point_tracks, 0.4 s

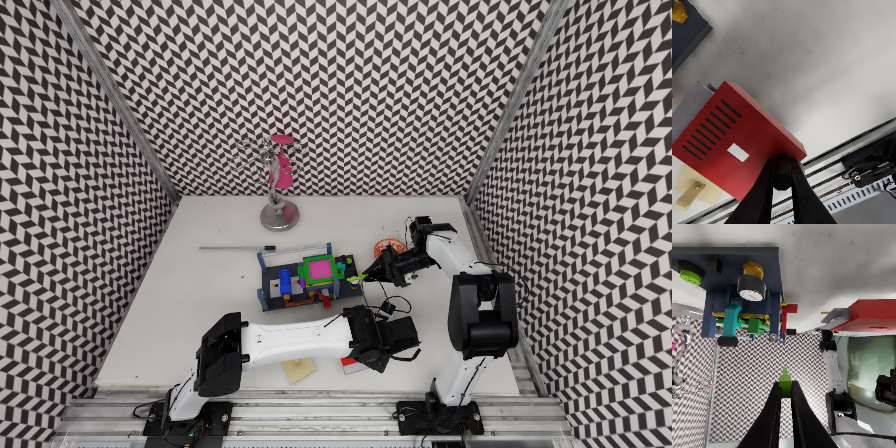R 86 139 825, -87 37 34, 12 81 -58, 11. L 83 318 766, 12 44 89, 87 39 -31, 16. Camera 880, -1 -63 -77
0: (410.2, 261.1, 0.784)
1: (366.9, 270.4, 0.834)
2: (369.0, 281.0, 0.816)
10: (367.9, 347.0, 0.659)
11: (375.8, 354.9, 0.760)
12: (362.9, 347.4, 0.772)

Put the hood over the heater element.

0: (410.2, 261.0, 0.784)
1: (367.3, 272.2, 0.831)
2: (368.6, 279.0, 0.819)
10: (366.3, 346.6, 0.650)
11: (373.0, 353.2, 0.753)
12: (364.2, 348.1, 0.760)
